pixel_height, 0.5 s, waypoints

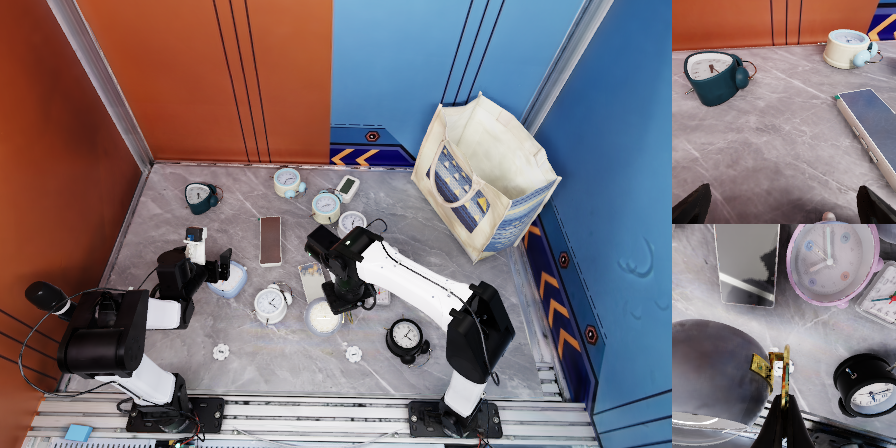R 49 830 351, 1 100 -1, 93 0 38, 3. L -302 888 526, 15 41 90, 99 -1 -16, 94. Camera 964, 2 82 57, 100 -3 0

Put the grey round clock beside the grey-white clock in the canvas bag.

R402254250539501499497 L211250076
